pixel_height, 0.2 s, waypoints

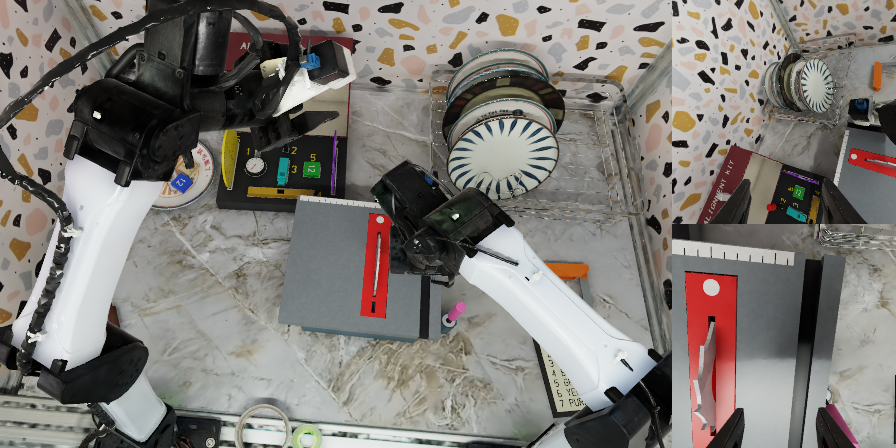R 138 708 283, 4 96 26, 100 -3 -6, 48. L -11 450 383, 74 48 47, 26 44 -86, 48. Camera 887, 1 90 43, 100 -1 0

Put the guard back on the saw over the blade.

R465251196509489510489 L361104429505493495500
